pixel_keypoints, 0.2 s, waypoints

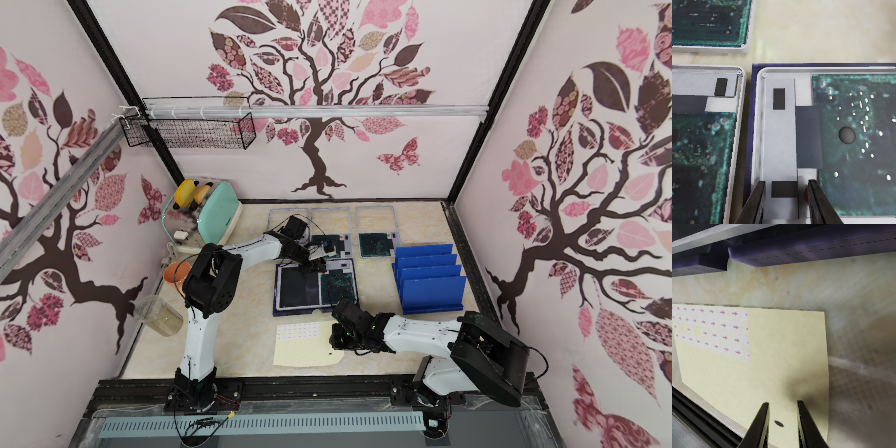R -4 354 833, -49 45 75, 87 24 43, 19. L -47 151 986, 65 44 62, 7 77 -63, 29. Camera 892, -1 -64 -77

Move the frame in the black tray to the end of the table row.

R519657464492665470501666467 L462539489487565493487551487
